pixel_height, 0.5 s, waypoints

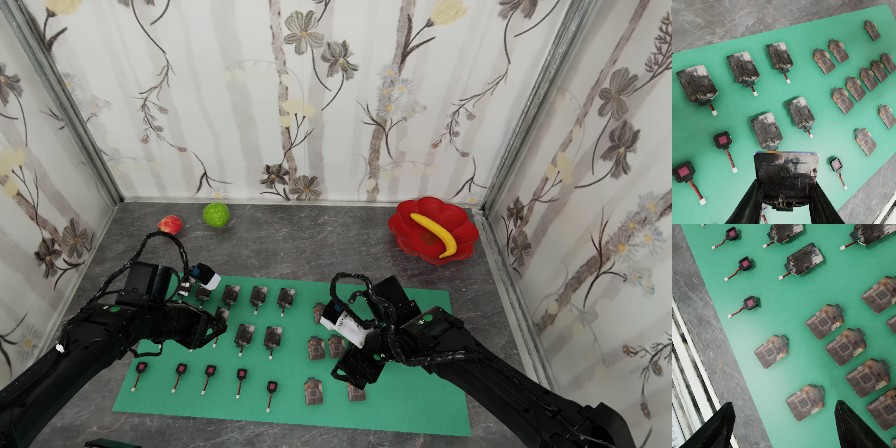R 47 737 306, -53 84 11, 49 20 85, 70. L -221 739 375, 53 77 36, 80 -32 -50, 33. Camera 874, 3 74 67, 100 -4 0

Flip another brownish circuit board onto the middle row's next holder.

R356377068506463456499 L210329076466479533489
